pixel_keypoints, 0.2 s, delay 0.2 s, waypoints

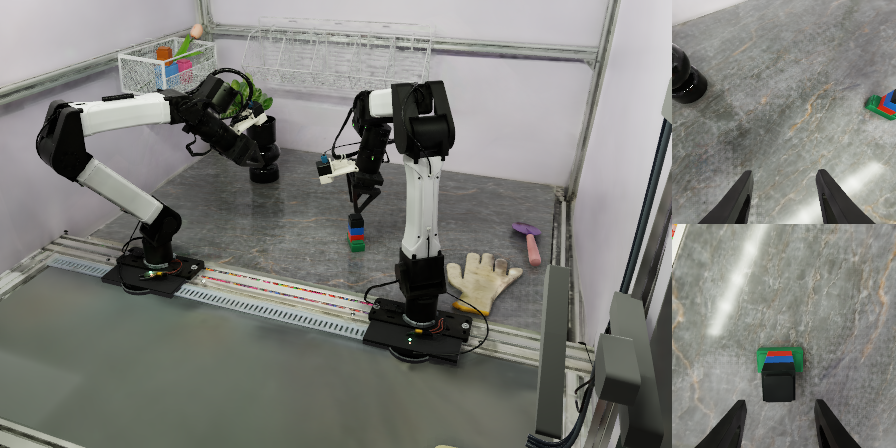R 48 -50 1340, -24 86 45, -14 -49 86, 52. L -202 -156 1381, 53 39 75, 65 37 -66, 50. Camera 735, 0 -87 -49

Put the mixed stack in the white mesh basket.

R547389477529469482534446487 L384367500426412498409397502
